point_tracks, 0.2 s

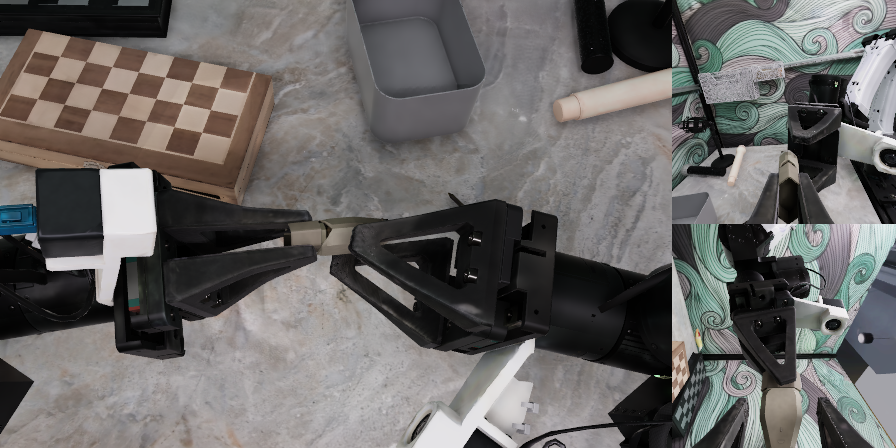R 15 18 368, -96 -23 -13, 20 -29 -94, 50. L -25 9 363, 98 -17 -8, 14 95 -28, 14. Camera 630, 2 -44 -90
0: (560.6, 304.2, 0.384)
1: (348.7, 271.2, 0.401)
2: (378.5, 240.1, 0.335)
10: (82.3, 275.7, 0.373)
11: (294.2, 269.8, 0.358)
12: (286.7, 210.9, 0.367)

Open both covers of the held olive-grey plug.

0: (560.8, 304.2, 0.383)
1: (353.2, 266.6, 0.389)
2: (372.8, 246.3, 0.346)
10: (82.3, 275.7, 0.373)
11: (292.7, 257.5, 0.360)
12: (288.2, 222.6, 0.366)
